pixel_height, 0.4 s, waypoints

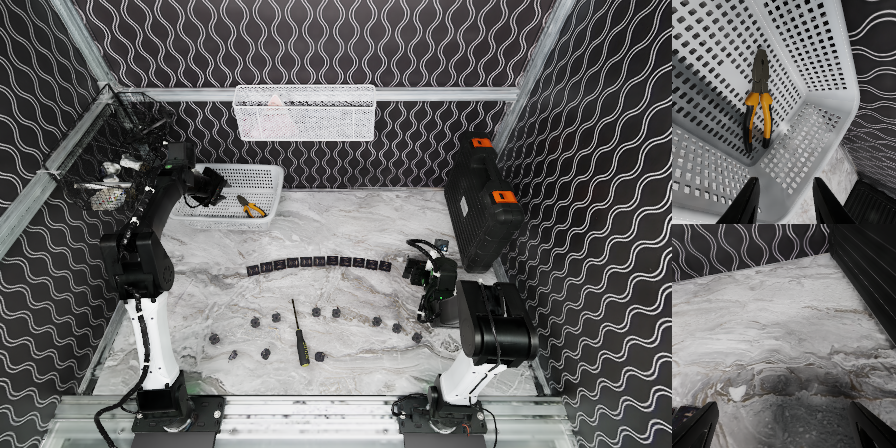R 264 819 517, 4 45 89, 98 14 -12, 93. L -345 708 706, 30 76 58, 50 -64 58, 39. Camera 879, 0 78 63, 100 0 0

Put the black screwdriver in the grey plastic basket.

R425262060 L223210178495511512504
